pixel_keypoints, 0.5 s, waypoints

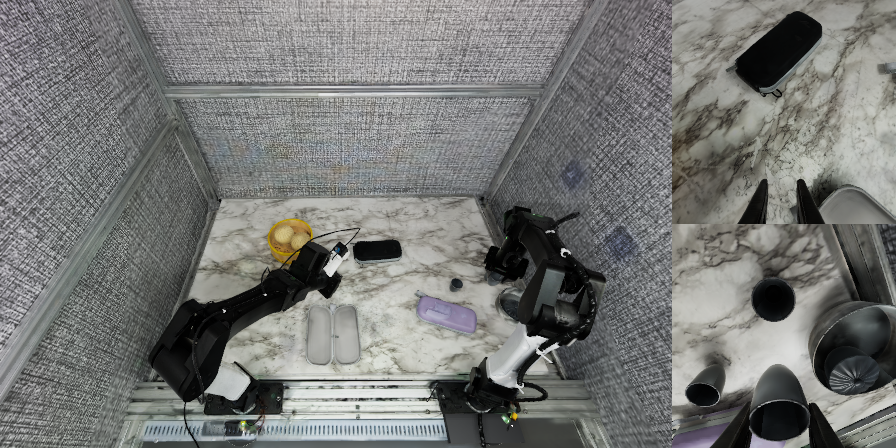R 492 160 884, 9 65 75, 81 39 -44, 37. L 1 157 878, 50 6 86, 71 54 -45, 20. Camera 905, -1 -63 -77

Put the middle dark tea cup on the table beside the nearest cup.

R656561559637586552651599554 L478583500506584498495570502
